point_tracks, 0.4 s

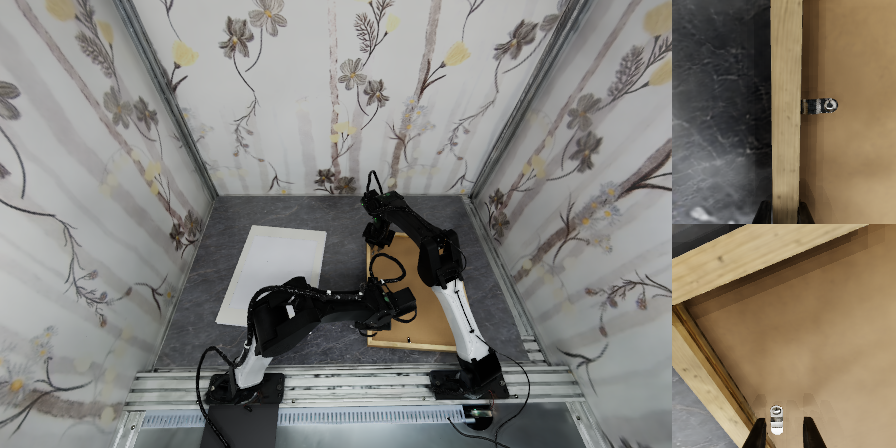R 150 89 1026, -1 64 77, 90 34 -27, 17. L 106 301 858, 0 42 91, 100 6 -3, 13. Camera 880, 1 -64 -77
0: (380.5, 227.4, 0.934)
1: (371.4, 245.9, 1.031)
2: (380.6, 249.5, 1.021)
10: (374.5, 315.6, 0.749)
11: (375.0, 320.6, 0.858)
12: (364.5, 319.9, 0.859)

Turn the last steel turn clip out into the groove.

0: (379.7, 229.5, 0.944)
1: (370.8, 247.6, 1.041)
2: (379.7, 251.0, 1.032)
10: (374.5, 315.7, 0.749)
11: (373.0, 320.6, 0.858)
12: (366.6, 320.1, 0.858)
